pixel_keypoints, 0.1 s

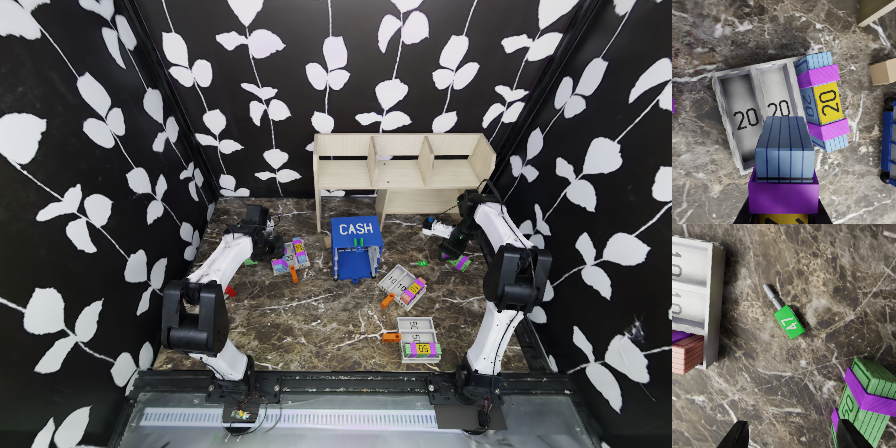R 368 100 927, -19 62 76, 58 -56 59, 55. L -194 97 911, 20 28 94, 97 -22 -14, 26. Camera 883, 1 -64 -77

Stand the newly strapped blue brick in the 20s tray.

R633510523612553522623532520 L425524519443537518434542511
